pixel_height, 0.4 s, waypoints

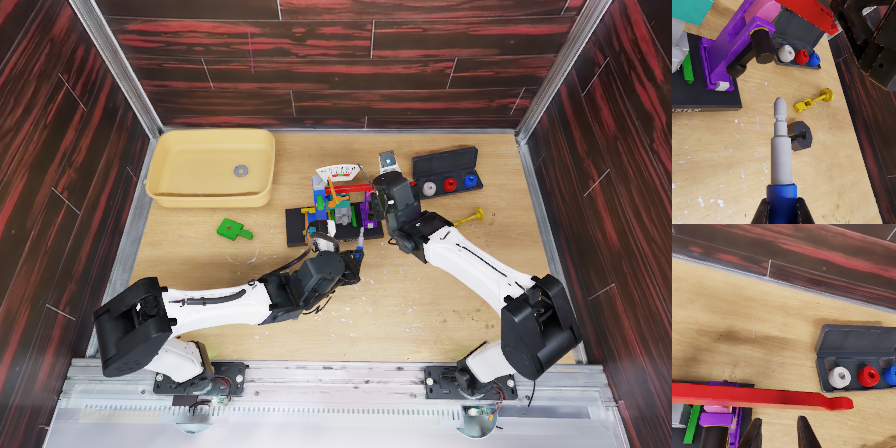R 123 777 534, 1 52 86, 98 -20 10, 20. L 39 821 381, 58 45 67, 71 -68 -16, 15. Camera 981, -1 87 49, 100 1 0

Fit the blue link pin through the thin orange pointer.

R392187204500500500499 L349228187494474470485
